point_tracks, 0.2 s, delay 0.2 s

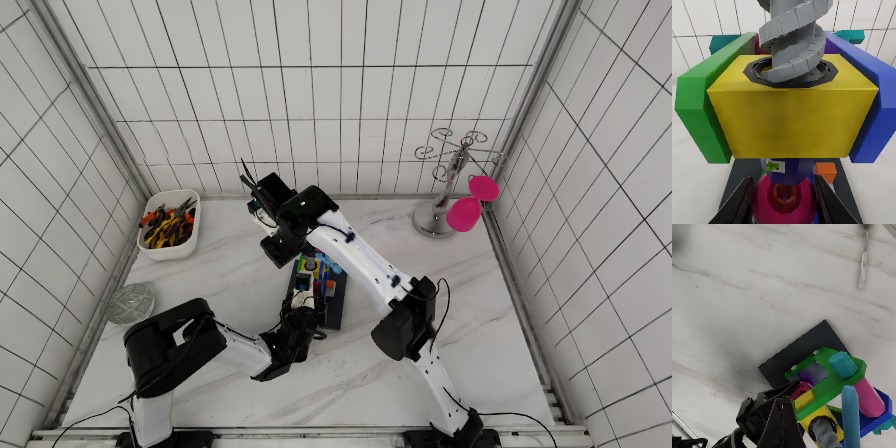R -123 64 814, -30 37 88, 69 -55 47, 0. L -64 161 905, 12 -59 80, 99 9 -9, 41. Camera 893, -1 -65 -76
0: (291.8, 234.2, 0.709)
1: (278.4, 255.0, 0.810)
2: (285.1, 249.8, 0.819)
10: (301.0, 326.7, 0.809)
11: (322.5, 288.9, 0.902)
12: (298.7, 286.4, 0.907)

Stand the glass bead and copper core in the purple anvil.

0: (291.8, 234.0, 0.709)
1: (278.3, 254.8, 0.810)
2: (285.1, 249.6, 0.819)
10: (302.7, 322.4, 0.814)
11: (316.2, 284.5, 0.909)
12: (308.4, 283.7, 0.911)
